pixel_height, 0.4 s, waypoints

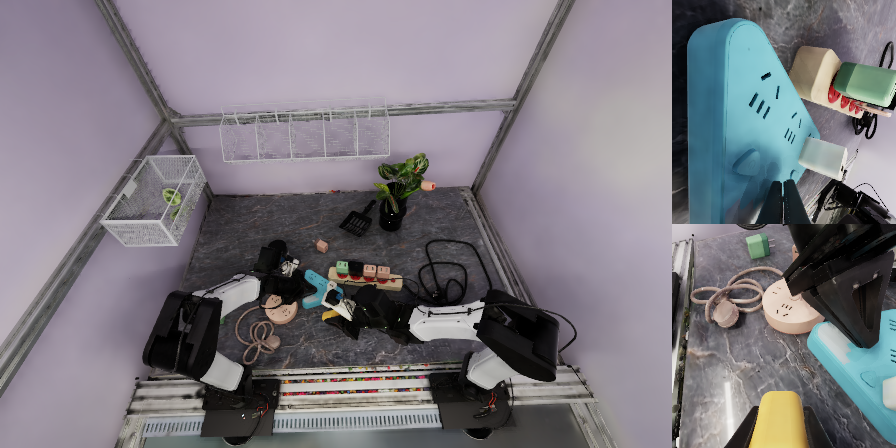R -42 791 286, -83 52 20, 28 8 96, 27. L -101 817 382, 72 67 18, 63 -74 23, 0. Camera 876, -3 78 62, 100 3 0

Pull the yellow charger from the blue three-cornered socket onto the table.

R328321075513487520473 L316284082506503492500
